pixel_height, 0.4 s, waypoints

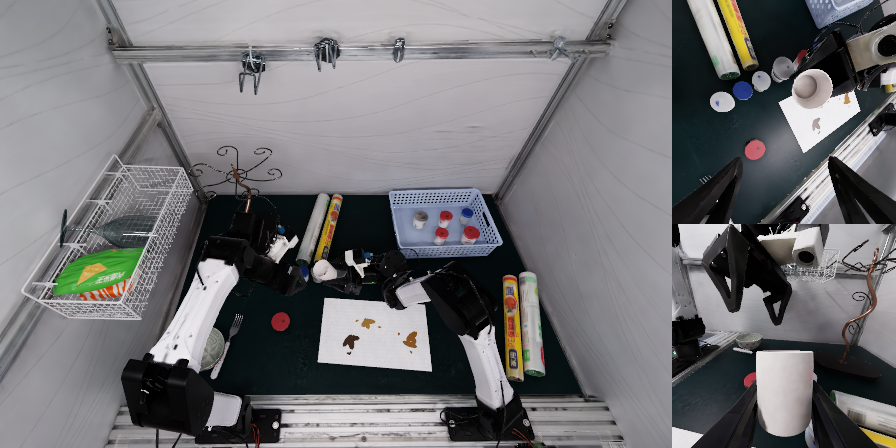R -29 764 426, -99 -10 -7, -6 -6 100, 46. L -125 704 377, 48 85 21, 80 -32 -50, 89. Camera 905, -1 78 62, 100 1 0

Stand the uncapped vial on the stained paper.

R328274141500500500486 L315264204501498494501
